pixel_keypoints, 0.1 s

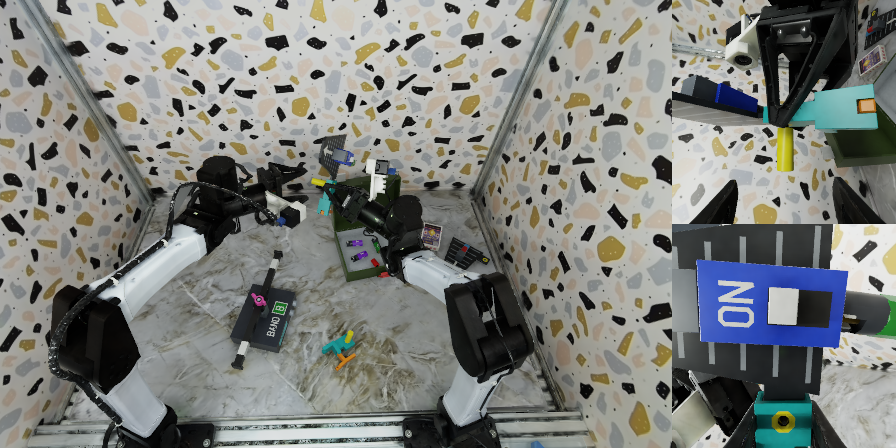R -9 -81 771, -82 -55 17, 29 -12 95, 34. L -77 -86 763, 85 -29 43, -3 80 60, 64. Camera 884, 0 -64 -77

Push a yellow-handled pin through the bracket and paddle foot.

R540490500494447521497446479 L410466484466480484460408482
